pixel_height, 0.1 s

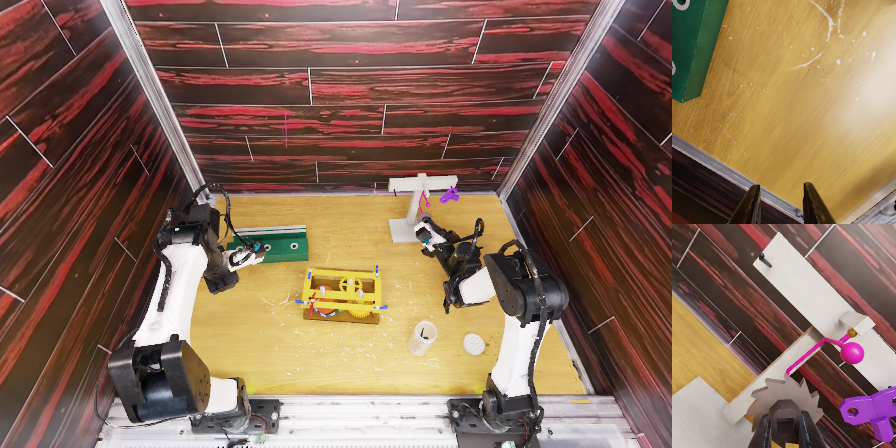R 270 735 602, -30 -4 95, 69 -69 19, 18. L -276 702 391, -1 98 19, 51 16 -84, 23. Camera 885, -1 77 63, 100 1 0

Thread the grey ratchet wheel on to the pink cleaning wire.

R427222146498501500482 L228281183500500500501
